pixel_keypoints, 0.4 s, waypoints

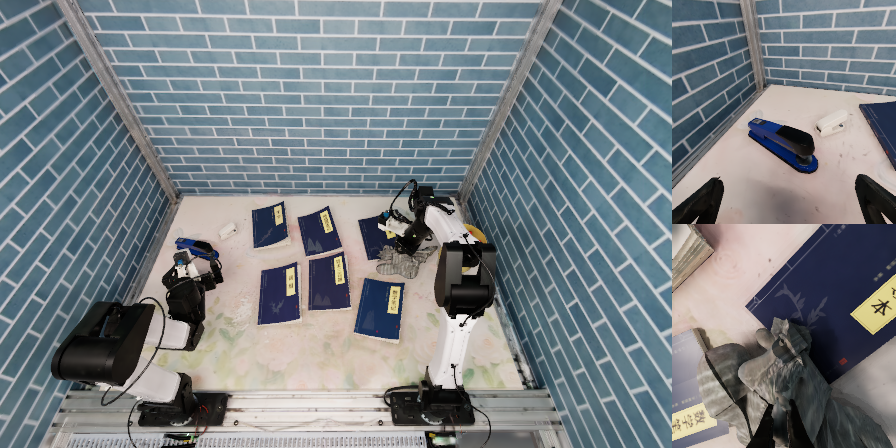R 201 82 977, -27 50 82, 58 -60 56, 9. L -415 117 898, -32 -61 72, 95 -22 23, 94. Camera 887, 1 -64 -77

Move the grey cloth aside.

R594522397573549420578543412 L359607500381551501337568499
